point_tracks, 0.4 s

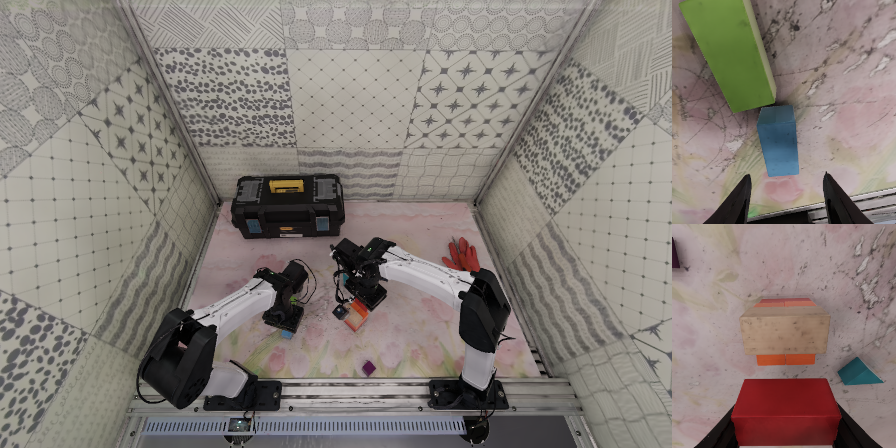R 81 225 824, -1 63 78, -69 -57 45, 59. L -147 306 834, 1 67 74, 95 22 -21, 51. Camera 903, 1 -63 -78
0: (367.4, 280.5, 0.731)
1: (373.2, 308.7, 0.807)
2: (353.8, 290.4, 0.842)
10: (281.1, 307.9, 0.744)
11: (298.4, 329.0, 0.826)
12: (276.7, 321.9, 0.841)

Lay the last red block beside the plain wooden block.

0: (366.1, 280.8, 0.731)
1: (371.2, 307.3, 0.809)
2: (354.1, 291.9, 0.839)
10: (281.3, 307.6, 0.751)
11: (298.6, 325.8, 0.839)
12: (276.0, 320.7, 0.849)
